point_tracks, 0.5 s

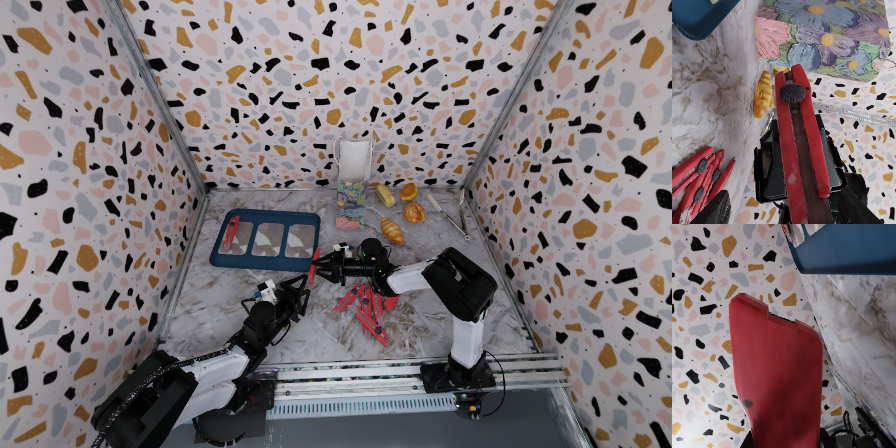R -60 131 852, -99 1 15, 8 87 49, 32. L -89 179 812, 53 -54 66, -6 -79 -61, 62. Camera 882, 3 -62 -79
0: (355.7, 267.1, 0.834)
1: (315.5, 259.9, 0.839)
2: (317.5, 273.3, 0.864)
10: (278.1, 316.7, 0.733)
11: (303.6, 275.9, 0.787)
12: (307.1, 294.5, 0.837)

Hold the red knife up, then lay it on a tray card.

0: (355.6, 266.9, 0.833)
1: (316.0, 263.6, 0.845)
2: (316.7, 268.8, 0.855)
10: (281.8, 310.6, 0.739)
11: (306.5, 269.8, 0.788)
12: (310.5, 288.2, 0.841)
